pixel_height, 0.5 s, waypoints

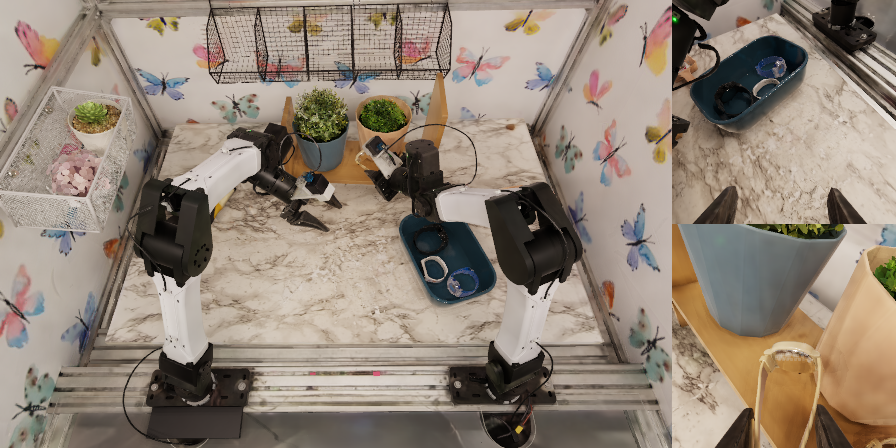R 79 744 653, -54 43 73, 70 -26 67, 36. L -31 702 486, 80 52 -29, -42 14 -90, 55. Camera 883, -2 83 55, 100 2 0

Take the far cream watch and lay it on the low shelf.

R368166111498504500495 L328215180500499501501
